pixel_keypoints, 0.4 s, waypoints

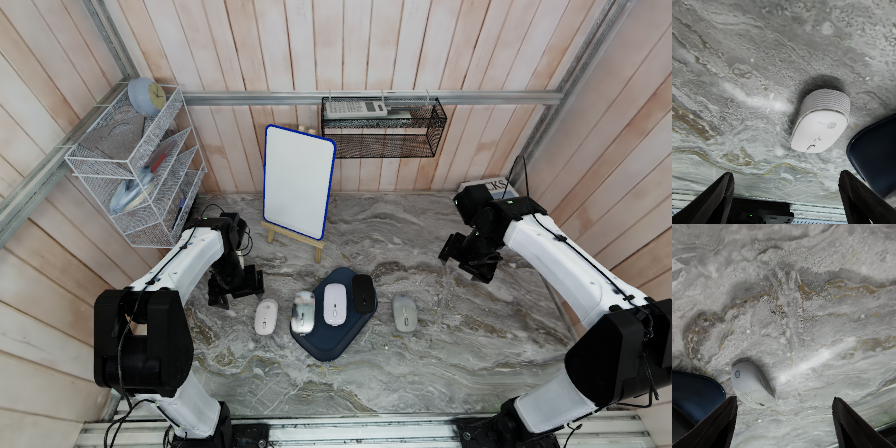R 302 109 731, 2 52 86, 83 47 -30, 67. L -231 191 749, 5 72 69, 97 -21 14, 76. Camera 800, 0 -63 -77

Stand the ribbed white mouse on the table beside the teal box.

R642534500607554498639580502 L370579449407609470364629456
